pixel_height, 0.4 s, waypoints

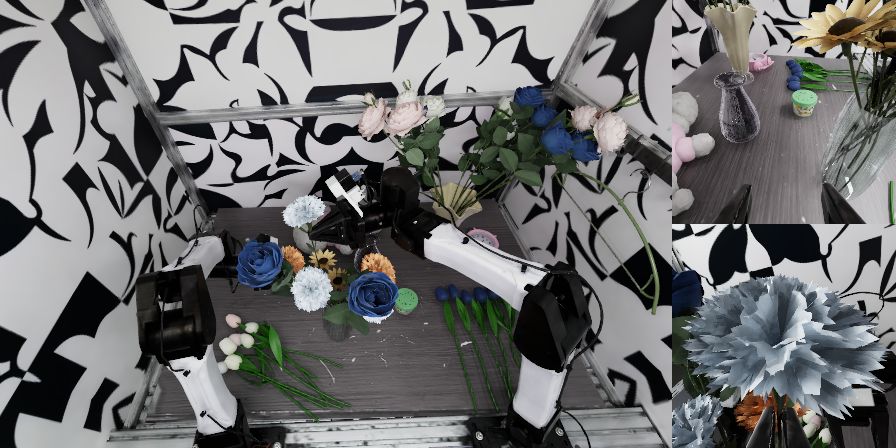R -57 445 376, -95 1 -30, -29 23 93, 4. L -138 639 423, 96 25 11, 11 -2 -99, 41. Camera 824, -2 74 67, 100 3 0

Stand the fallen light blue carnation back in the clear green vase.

R317238367499493501496 L291269185500500500501
